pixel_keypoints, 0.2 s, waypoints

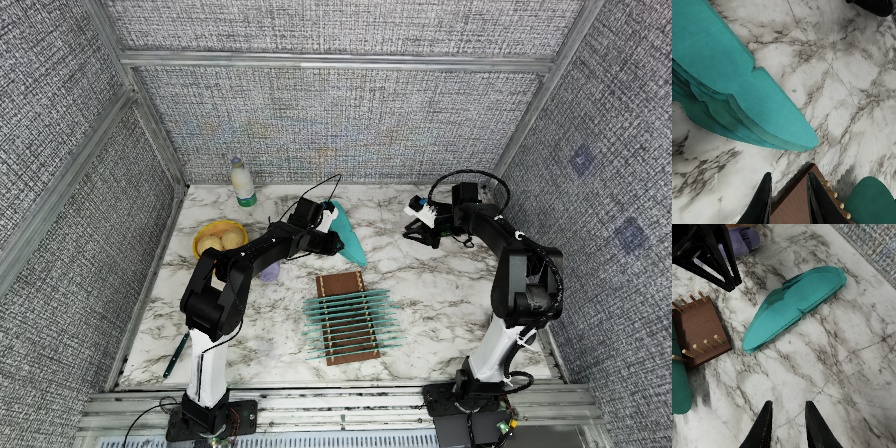R 211 23 948, -74 15 65, 37 -72 58, 24. L 4 65 973, 58 18 79, 80 5 -60, 24. Camera 896, 3 -61 -79

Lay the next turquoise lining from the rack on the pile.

R611503500570522497574502503 L486539446514565444502550453
